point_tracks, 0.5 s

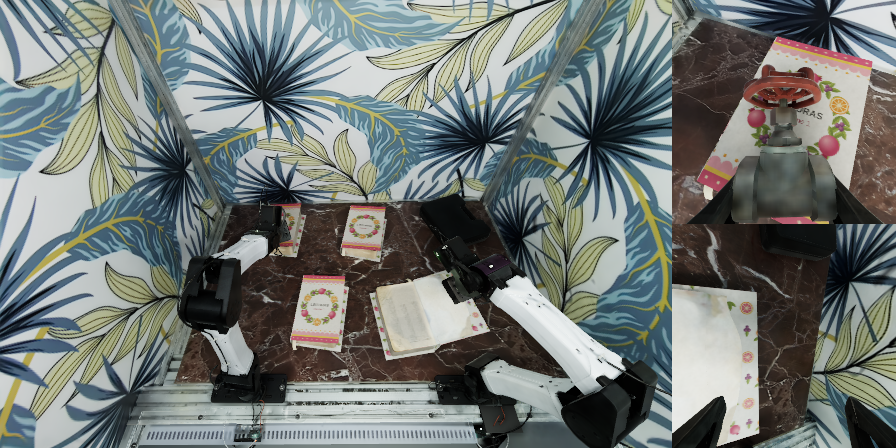R 378 156 751, 49 16 86, 78 -51 -35, 90. L -219 29 990, -14 -7 99, 95 -29 11, 58. Camera 879, -3 -64 -77
0: (471.6, 282.4, 0.649)
1: (455.8, 290.0, 0.771)
2: (494.6, 272.2, 0.732)
10: (272.0, 236.0, 0.872)
11: (285.7, 229.0, 0.994)
12: (264.5, 235.3, 0.986)

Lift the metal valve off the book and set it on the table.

0: (471.6, 282.4, 0.649)
1: (455.7, 290.0, 0.771)
2: (494.5, 272.2, 0.732)
10: (269.4, 246.8, 0.817)
11: (270.8, 238.0, 0.934)
12: (260.5, 243.1, 0.924)
